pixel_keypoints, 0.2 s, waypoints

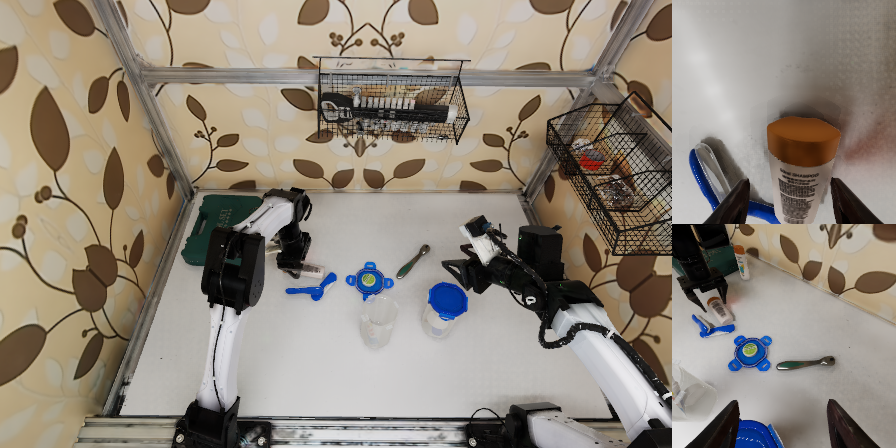R 264 72 793, -54 -18 82, 77 -49 40, 61. L -104 117 1012, 9 69 72, 19 -72 67, 60. Camera 885, 0 -64 -77

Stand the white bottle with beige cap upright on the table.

R670574500609563502630536498 L457521509469544512461581509
